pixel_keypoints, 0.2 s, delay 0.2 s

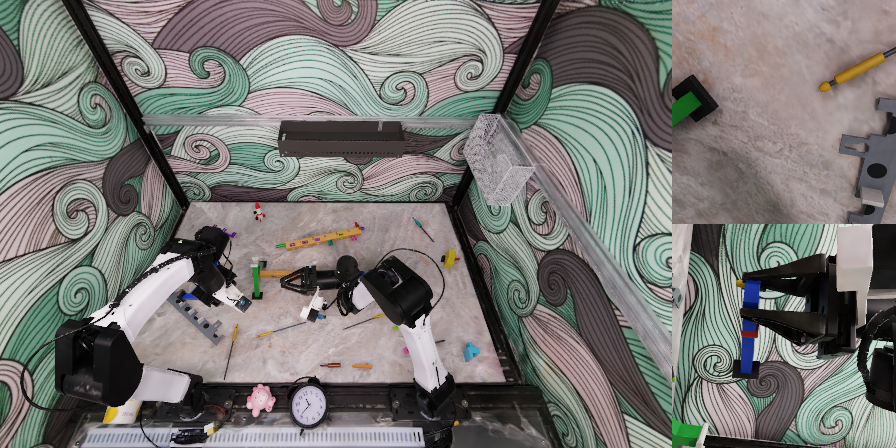R -146 168 829, -99 4 -15, 12 -44 -89, 42. L -312 207 819, 4 60 80, -53 69 -49, 34. Camera 896, 1 -65 -76

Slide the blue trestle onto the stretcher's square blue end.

R485578521446597504445589514 L390597473401626490406619468
